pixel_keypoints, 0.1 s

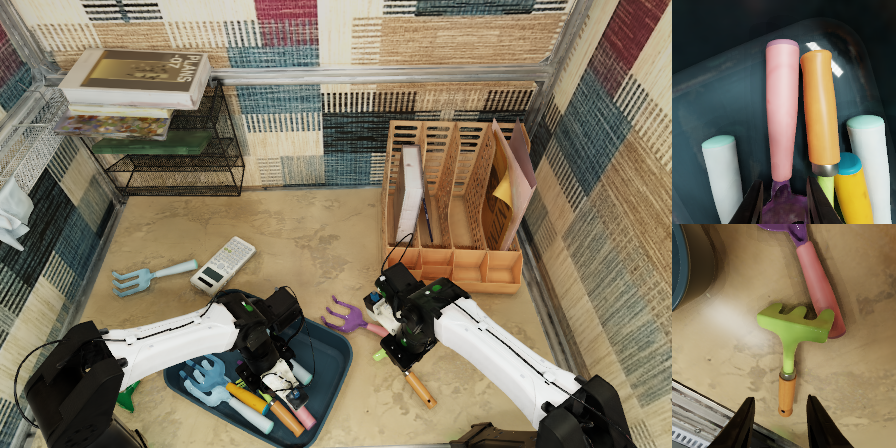R 133 257 813, -6 57 82, 77 -49 40, 39. L -118 326 832, 20 74 64, -73 55 -41, 31. Camera 899, -1 -63 -78

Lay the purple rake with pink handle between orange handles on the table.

R579660500555707499578677501 L430703527440757528456735524
